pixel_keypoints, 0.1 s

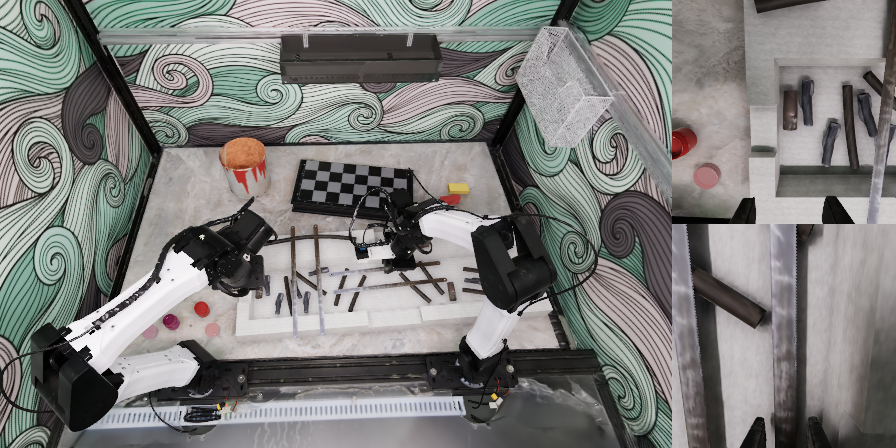R 134 111 988, -27 55 79, -12 -83 54, 21. L -198 122 830, -3 29 96, 100 -6 5, 36. Camera 918, 1 -55 -83

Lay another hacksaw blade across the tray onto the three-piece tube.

R568530506552574506549558502 L399568500424581500399583500
